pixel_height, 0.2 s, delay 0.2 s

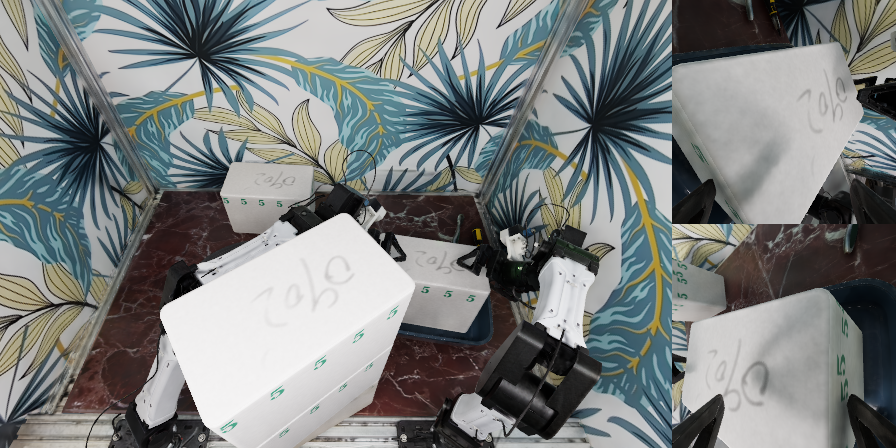R 331 677 415, -45 73 51, 78 60 -18, 94. L 126 662 442, 79 61 2, 56 -72 -41, 94. Camera 877, 1 78 63, 100 -2 0

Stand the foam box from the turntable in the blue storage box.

R463272201509493517500 L398263216508516486500
